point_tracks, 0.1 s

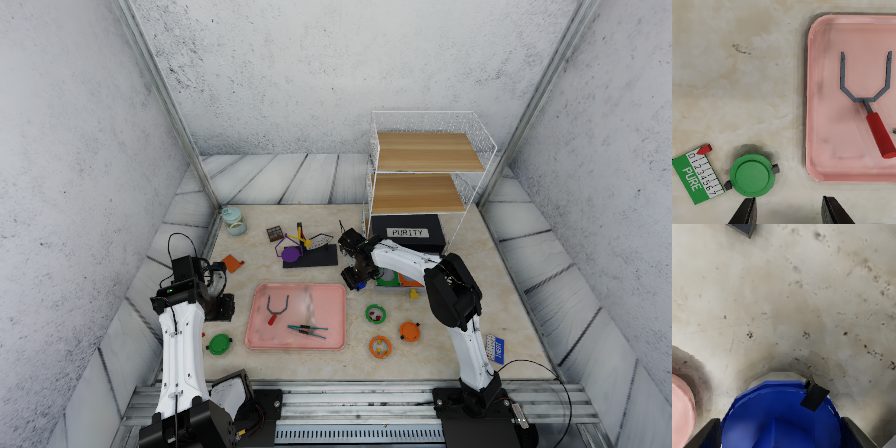R 74 193 973, -9 52 85, 86 -39 33, 68. L -306 237 770, 1 38 92, 100 -1 -1, 37. Camera 890, 0 -66 -75
0: (363.4, 266.5, 0.871)
1: (346.8, 285.9, 0.958)
2: (367.9, 274.2, 0.987)
10: (204.9, 305.4, 0.660)
11: (234.6, 310.3, 0.770)
12: (214.0, 310.5, 0.771)

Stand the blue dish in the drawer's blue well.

0: (363.4, 266.5, 0.871)
1: (347.7, 285.4, 0.960)
2: (367.1, 274.7, 0.986)
10: (205.0, 305.3, 0.660)
11: (234.6, 310.2, 0.770)
12: (214.2, 310.4, 0.771)
